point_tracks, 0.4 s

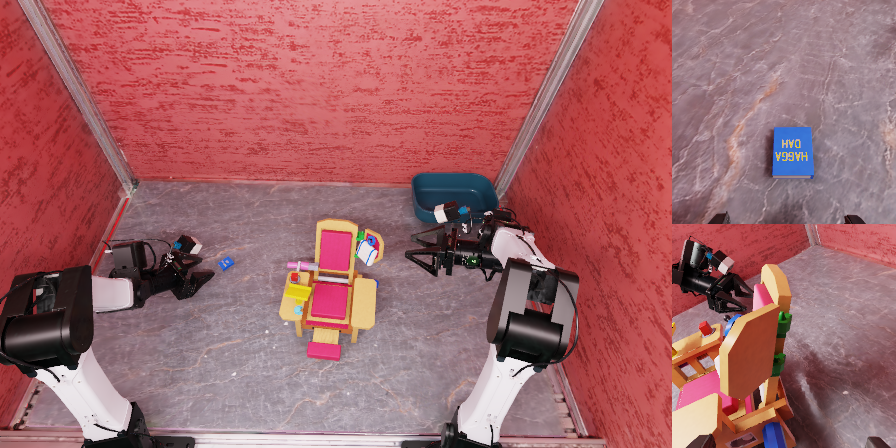R 175 50 866, -94 -11 32, 33 -46 82, 65. L -335 112 972, 60 -15 79, 69 59 -41, 49. Camera 872, 2 -63 -78
0: (469.9, 253.6, 0.828)
1: (410.6, 256.4, 0.831)
2: (416.8, 237.1, 0.901)
10: (157.7, 281.1, 0.878)
11: (211.1, 277.2, 0.958)
12: (195.9, 259.7, 0.987)

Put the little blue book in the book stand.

0: (469.8, 253.6, 0.828)
1: (410.5, 256.5, 0.831)
2: (416.8, 236.9, 0.902)
10: (162.2, 279.0, 0.885)
11: (215.1, 276.2, 0.963)
12: (200.3, 258.9, 0.994)
